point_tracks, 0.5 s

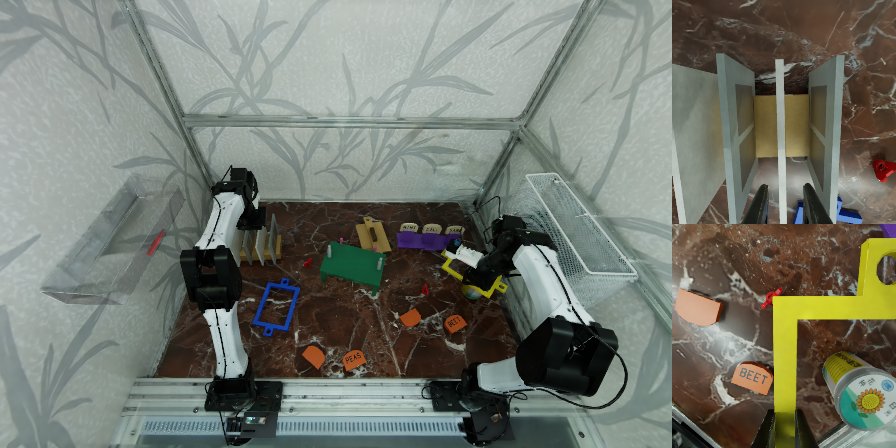R 386 164 802, -18 50 85, 67 -57 48, 12. L -271 10 929, -1 39 92, 100 -4 3, 22. Camera 886, 1 -64 -77
0: (495.0, 264.7, 0.700)
1: (465.0, 283.4, 0.794)
2: (469.8, 276.1, 0.810)
10: (246.2, 211.9, 0.819)
11: (262.6, 226.8, 0.930)
12: (250.2, 227.2, 0.929)

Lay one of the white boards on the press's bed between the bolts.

0: (495.0, 264.6, 0.700)
1: (465.9, 282.0, 0.797)
2: (468.9, 277.4, 0.807)
10: (246.3, 214.6, 0.821)
11: (262.6, 227.5, 0.935)
12: (250.0, 228.0, 0.933)
